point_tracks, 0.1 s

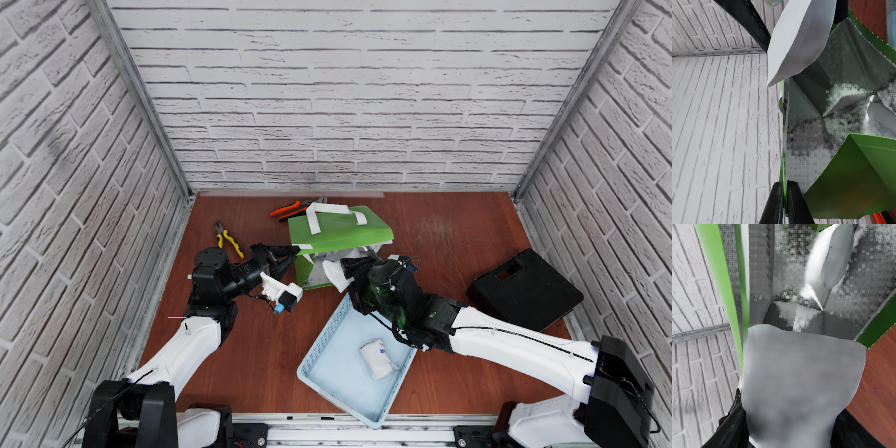R 26 107 764, -54 -28 79, 20 87 45, 49. L -94 61 775, 81 -42 42, -7 63 77, 2. Camera 886, 1 -63 -78
0: (382.8, 297.0, 0.668)
1: (344.8, 259.6, 0.748)
2: (350.4, 284.8, 0.779)
10: (244.8, 277.1, 0.725)
11: (294.0, 254.2, 0.783)
12: (293.8, 248.6, 0.766)

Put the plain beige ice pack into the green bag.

0: (378.9, 294.6, 0.696)
1: (342.2, 264.0, 0.779)
2: (346.2, 279.9, 0.800)
10: (244.8, 277.1, 0.724)
11: (294.1, 253.9, 0.782)
12: (293.9, 248.8, 0.767)
